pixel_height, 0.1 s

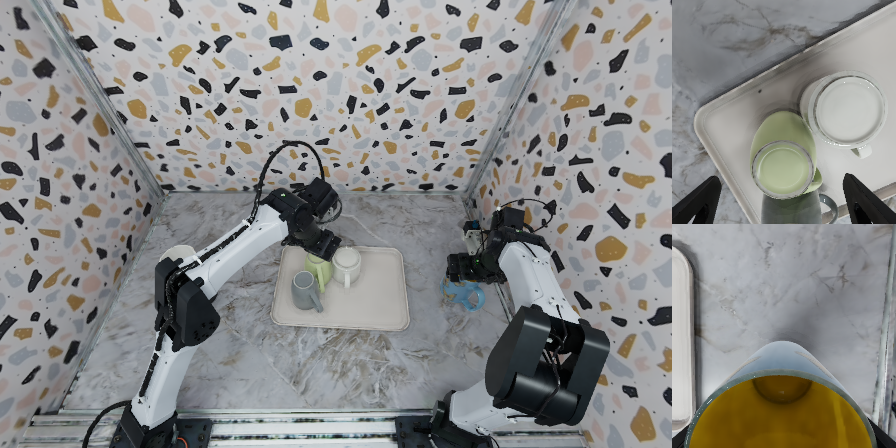R 349 668 394, -1 95 31, 100 1 2, 84. L -38 649 462, 17 94 31, 88 0 -48, 87. Camera 792, 1 77 64, 100 -2 0

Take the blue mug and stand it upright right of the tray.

R463277109500500500459 L317251124499500501499
